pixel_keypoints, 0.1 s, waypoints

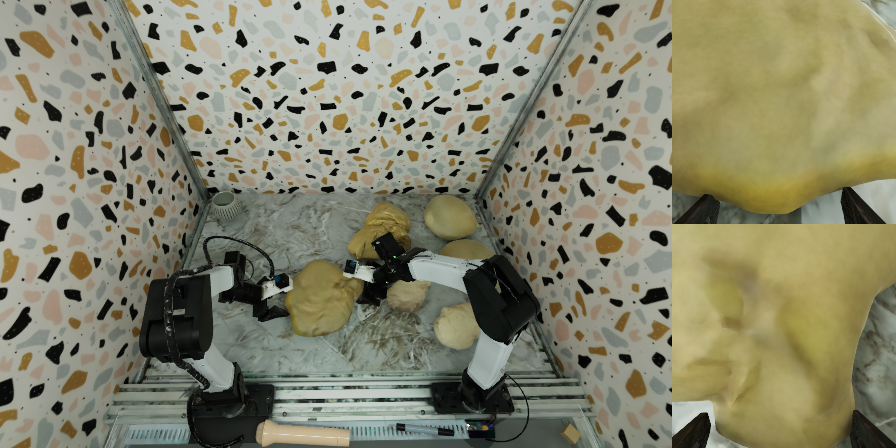R 81 205 918, -53 48 69, 19 -73 66, 85. L -154 236 875, 74 36 56, 16 73 -67, 73. Camera 878, 2 -64 -77

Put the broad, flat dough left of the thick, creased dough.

R547568462517609465521569459 L414591475454622474453583465
